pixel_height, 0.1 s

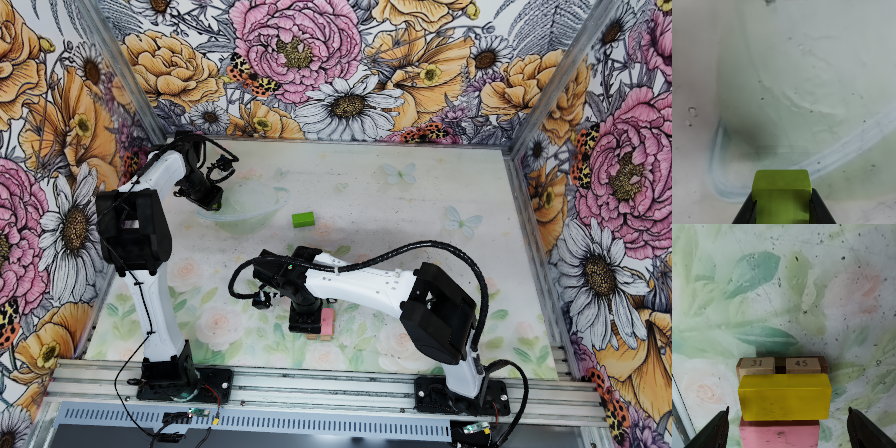R -54 828 263, 0 100 0, 5 0 100, 74. L -334 850 579, 9 99 15, 86 0 -51, 29. Camera 897, 1 85 52, 100 -1 0

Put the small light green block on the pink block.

R322305100501520503501 L216203078504508500489
